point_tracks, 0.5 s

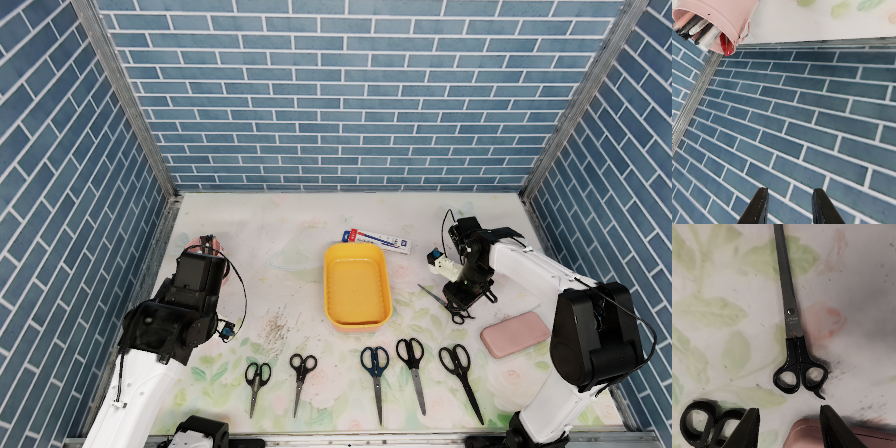R 299 190 909, -1 62 78, 79 -48 39, 36. L -319 139 687, -63 -3 77, -41 86 -30, 26. Camera 887, 2 -64 -77
0: (473.5, 276.7, 0.815)
1: (451.4, 308.6, 0.898)
2: (466.5, 295.8, 0.919)
10: (182.9, 313.9, 0.595)
11: (155.3, 311.6, 0.680)
12: (169.1, 288.3, 0.694)

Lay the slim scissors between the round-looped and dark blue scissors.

0: (472.7, 270.1, 0.829)
1: (452.4, 304.4, 0.907)
2: (464.6, 290.5, 0.933)
10: (182.9, 313.8, 0.595)
11: (155.4, 311.3, 0.681)
12: (168.9, 288.4, 0.694)
